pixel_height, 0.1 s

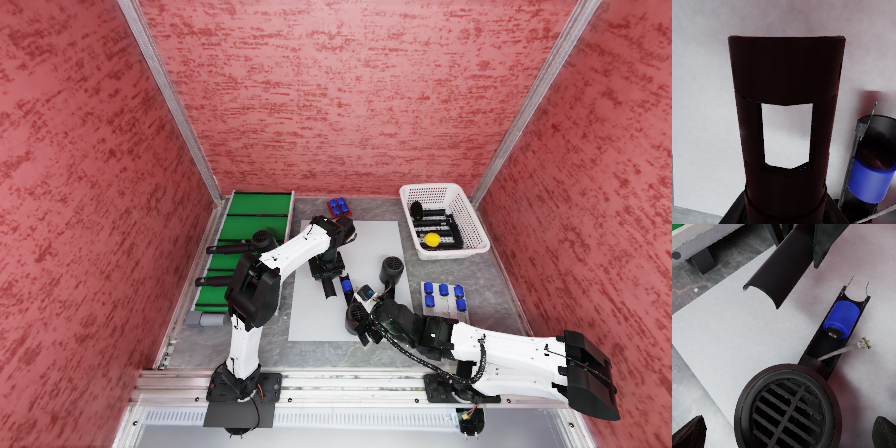R 85 772 290, -55 65 52, 70 1 72, 90. L -26 795 418, -4 100 -2, 96 4 27, 35. Camera 893, 1 78 63, 100 -1 0

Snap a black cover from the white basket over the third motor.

R363313120501501499501 L330278101501501496465
